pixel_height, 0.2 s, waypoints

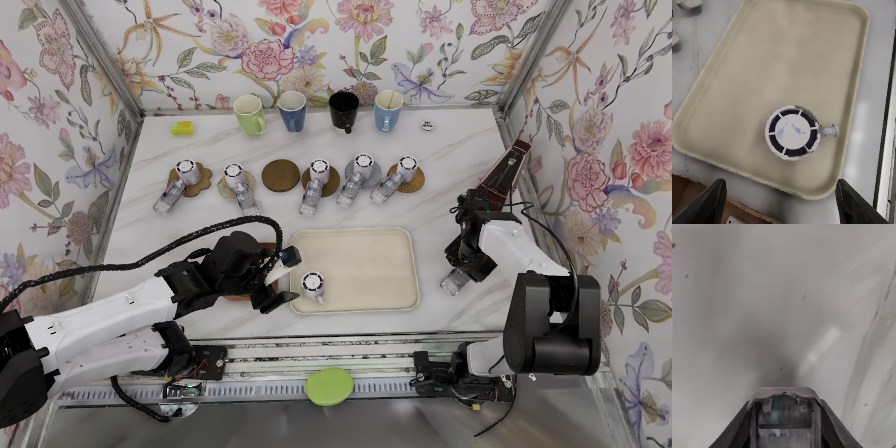R 313 836 364, 20 98 9, 66 -7 -75, 42. L -102 788 314, 65 70 28, 35 4 -93, 71. Camera 878, 0 87 50, 100 0 0

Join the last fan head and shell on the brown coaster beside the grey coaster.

R463263038509490502458 L290279091503489489501
